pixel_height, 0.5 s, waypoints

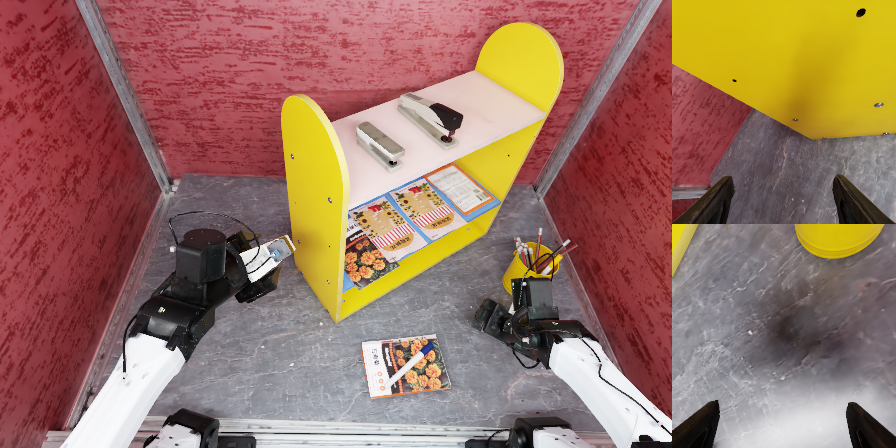R 373 805 381, 4 87 49, 88 21 -43, 87. L -124 613 433, 41 47 79, 51 60 -62, 68. Camera 871, 1 77 64, 100 -2 0

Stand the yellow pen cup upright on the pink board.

R523304083550478478501 L265254259
